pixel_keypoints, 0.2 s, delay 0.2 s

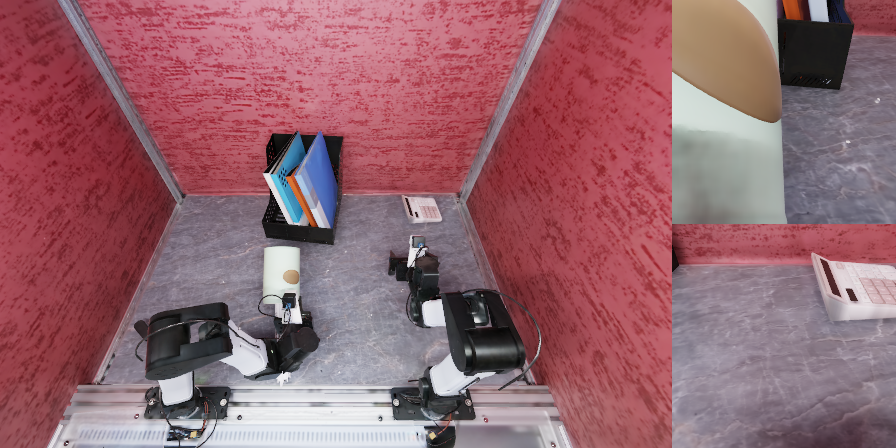R 227 96 934, -1 -51 86, 100 -1 1, 97. L -109 225 867, 4 -61 79, 100 -3 -7, 6. Camera 882, 0 -64 -77

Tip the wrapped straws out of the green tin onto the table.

R581583500 L461644534473592528467592529
